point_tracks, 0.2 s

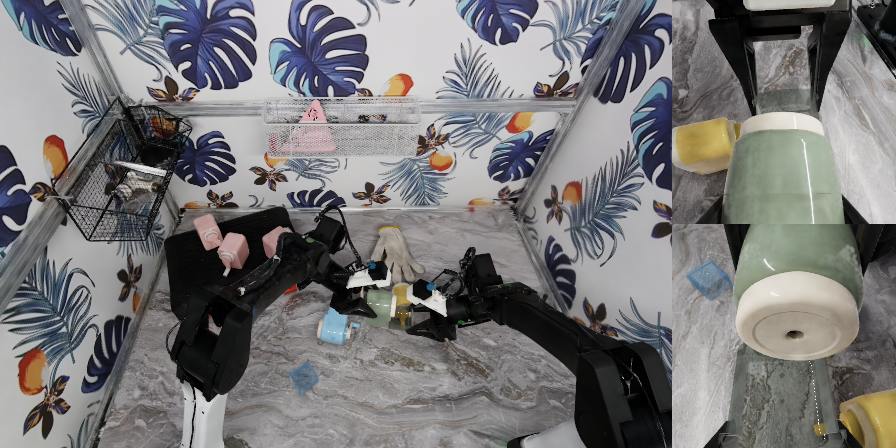R 174 219 817, -79 33 52, 16 -71 69, 54. L 83 178 808, 77 56 32, -23 70 -67, 56. Camera 872, 0 -67 -74
0: (463.5, 309.0, 0.755)
1: (412.1, 334.7, 0.792)
2: (412.4, 305.8, 0.843)
10: (331.9, 275.5, 0.770)
11: (370.1, 317.4, 0.782)
12: (375.5, 288.7, 0.834)

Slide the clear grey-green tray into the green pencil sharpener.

0: (460.8, 303.3, 0.756)
1: (409.8, 320.0, 0.809)
2: (410.2, 307.2, 0.831)
10: (331.9, 275.6, 0.770)
11: (371.6, 309.3, 0.796)
12: (374.1, 296.0, 0.820)
